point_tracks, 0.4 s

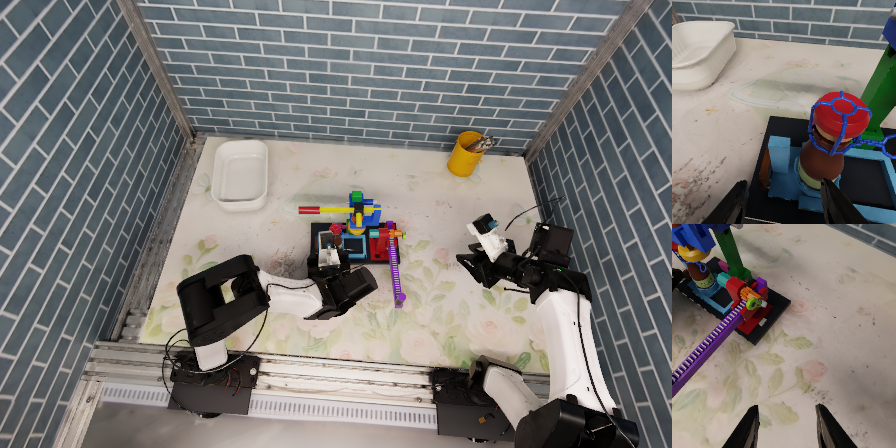R 306 70 813, -47 -17 87, 79 -51 33, 40. L -28 72 921, -15 -59 79, 99 -13 10, 53. Camera 911, 2 -51 -86
0: (515.0, 268.7, 0.709)
1: (459.2, 261.2, 0.803)
2: (476.4, 247.3, 0.823)
10: (331.9, 284.8, 0.826)
11: (338.9, 249.7, 0.924)
12: (311.5, 253.4, 0.917)

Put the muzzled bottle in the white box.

0: (515.0, 268.8, 0.709)
1: (459.2, 261.2, 0.803)
2: (476.3, 247.4, 0.823)
10: (347.4, 279.5, 0.834)
11: (350.9, 248.1, 0.939)
12: (324.3, 252.6, 0.930)
